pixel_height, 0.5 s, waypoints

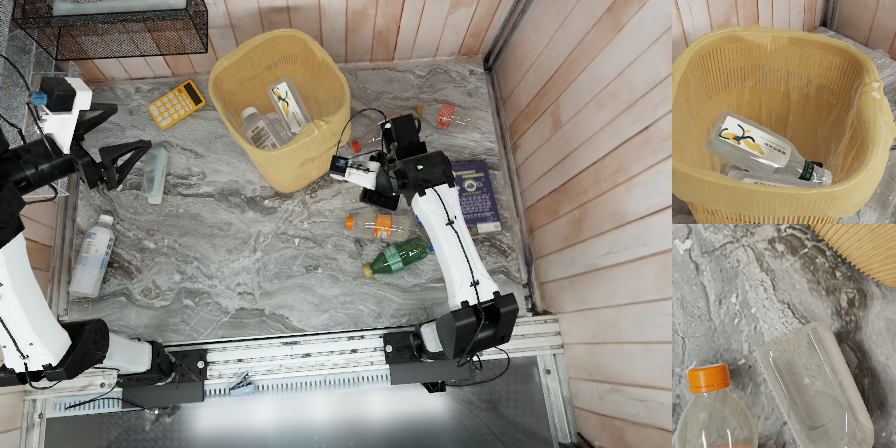R 63 862 314, -38 90 21, 23 -13 96, 51. L -308 587 305, 68 39 62, 69 -6 -73, 80. Camera 1075, 0 97 26, 100 0 0

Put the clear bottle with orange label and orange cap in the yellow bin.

R378212138484481489499 L126128488500500500500
